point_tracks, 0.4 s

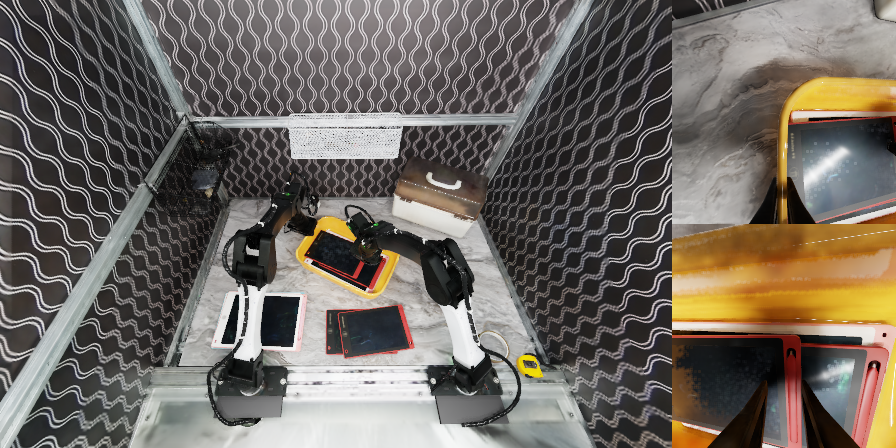R 101 125 1012, -6 38 92, 87 48 -15, 35. L -100 35 1044, 30 44 85, 86 26 -44, 9. Camera 897, -1 -63 -77
0: (367.7, 247.4, 0.902)
1: (356.1, 253.3, 1.016)
2: (368.9, 260.6, 1.008)
10: (297.6, 219.1, 0.943)
11: (313.6, 234.0, 1.038)
12: (307.7, 231.9, 1.051)

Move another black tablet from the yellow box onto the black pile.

0: (361.2, 239.3, 0.886)
1: (349.0, 246.3, 0.999)
2: (361.7, 253.5, 0.993)
10: (303.3, 222.0, 0.940)
11: (319.0, 237.5, 1.032)
12: (314.9, 236.2, 1.042)
